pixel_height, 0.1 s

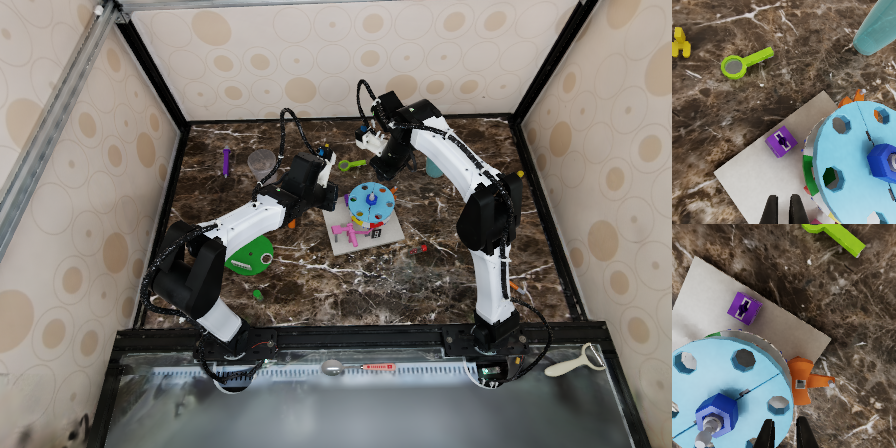R 108 765 554, -17 98 13, 70 3 71, 15. L -23 784 516, 46 69 56, 87 -23 -43, 7. Camera 923, -2 88 47, 100 2 0

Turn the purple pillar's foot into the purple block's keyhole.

R390177167494500492499 L315188126494492509501
